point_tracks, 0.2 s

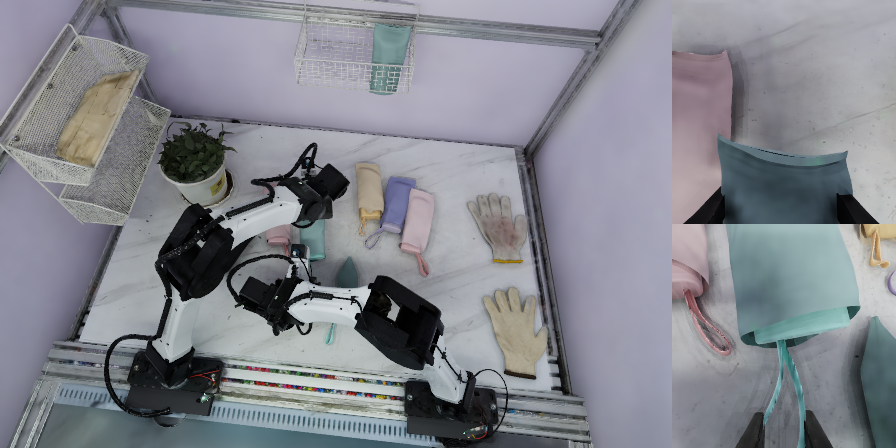R -71 139 1005, 18 -23 96, 98 7 -16, 21. L -67 -48 1063, -9 -6 99, 99 -6 9, 54. Camera 991, 3 -48 -87
0: (293.2, 301.3, 0.891)
1: (298.6, 280.3, 1.009)
2: (315.0, 281.9, 1.002)
10: (311.2, 206.2, 0.944)
11: (324.1, 204.5, 1.066)
12: (295.4, 206.2, 1.060)

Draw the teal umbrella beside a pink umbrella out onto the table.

0: (293.2, 301.3, 0.891)
1: (300.0, 280.4, 1.008)
2: (313.6, 281.7, 1.003)
10: (311.2, 206.3, 0.944)
11: (322.1, 204.6, 1.066)
12: (297.5, 206.1, 1.060)
